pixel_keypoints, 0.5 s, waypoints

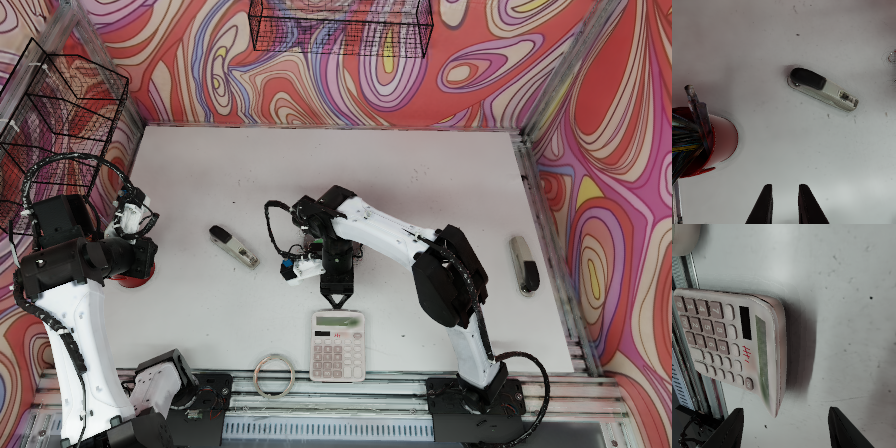R 2 152 890, -1 78 62, 0 -62 78, 53. L -352 46 770, 10 -7 99, 98 18 -8, 15. Camera 932, 1 -50 -87

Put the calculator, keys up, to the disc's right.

R502573546501650537501618532 L272551500323539499303534500
